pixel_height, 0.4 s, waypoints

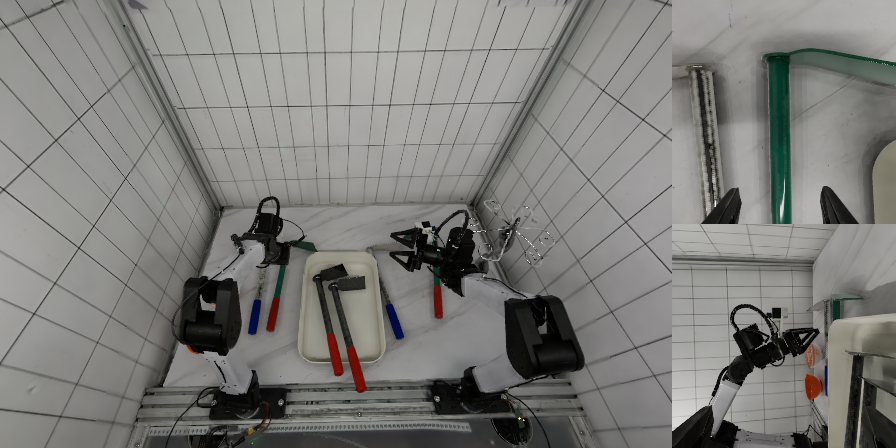R 171 679 481, -92 11 38, 11 99 -2, 91. L -207 803 523, 3 91 42, 100 0 -7, 49. Camera 896, -1 77 64, 100 1 0

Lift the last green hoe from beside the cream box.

R394246216500500500501 L283266024501500500501
